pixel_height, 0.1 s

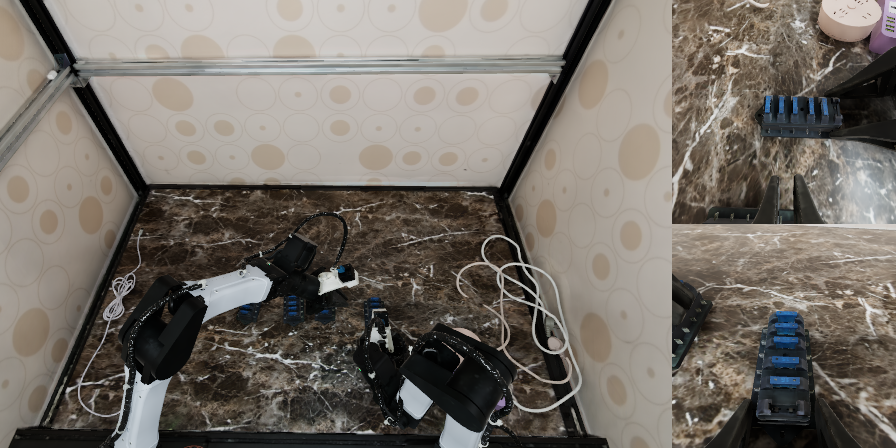R 91 906 380, -2 47 88, 100 -2 3, 46. L 9 863 441, 76 65 1, 3 -3 -100, 10. Camera 929, -1 79 62, 100 1 0

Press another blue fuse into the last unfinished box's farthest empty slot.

R377333020500500500493 L344298091505504493499
